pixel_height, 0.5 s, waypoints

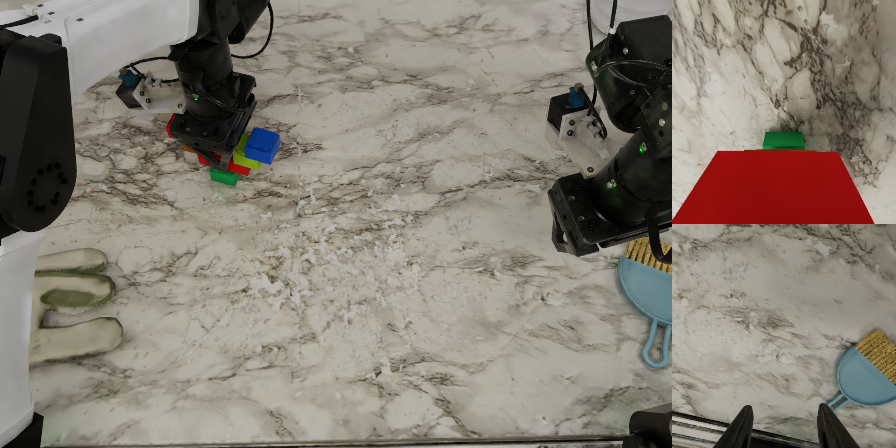R 248 570 336, -5 99 15, 95 0 30, 48. L -134 644 495, 0 100 0, 30 0 95, 31. Camera 697, 0 86 52, 100 0 0

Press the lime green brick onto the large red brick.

R583233126500500500499 L219149050499501500489
